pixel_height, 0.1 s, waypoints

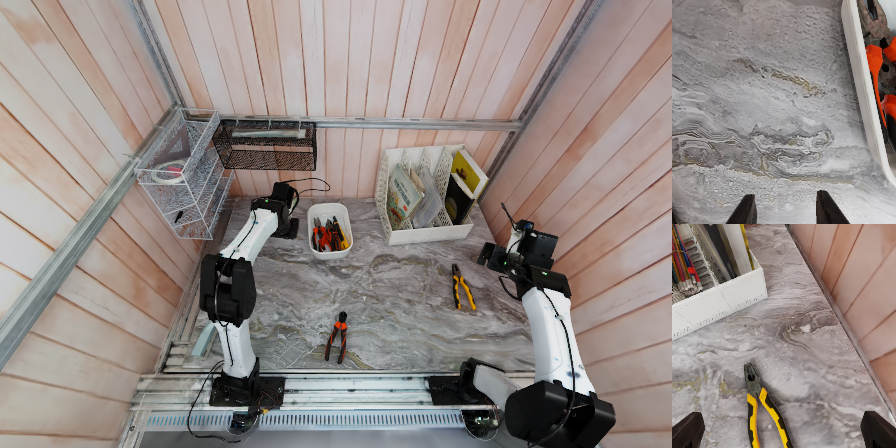R 487 667 427, 27 68 68, 93 0 -37, 90. L -166 758 576, -4 92 40, 99 8 -9, 32. Camera 892, 1 78 63, 100 -1 0

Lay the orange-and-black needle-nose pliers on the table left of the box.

R501257225501500500501 L299236120478497491495
